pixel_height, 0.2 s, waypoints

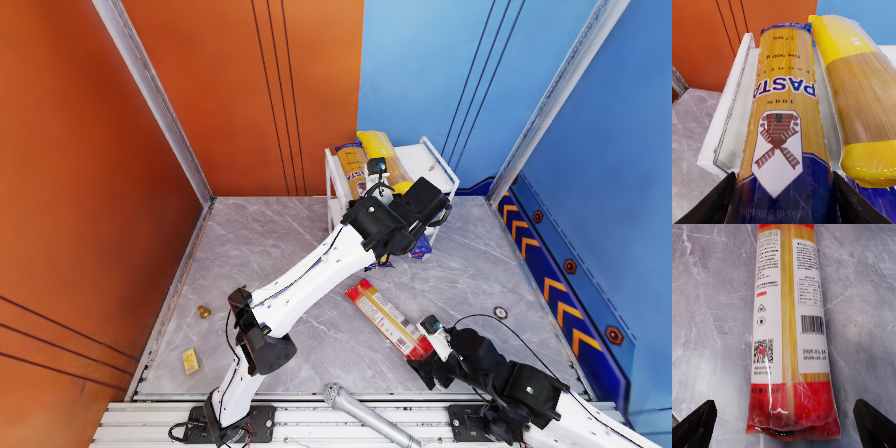R 220 727 203, -44 73 52, 77 1 64, 96. L 69 443 437, -19 45 88, 98 1 20, 65. Camera 792, 0 76 65, 100 1 0

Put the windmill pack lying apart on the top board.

R425349065500500500501 L367203350501500500511
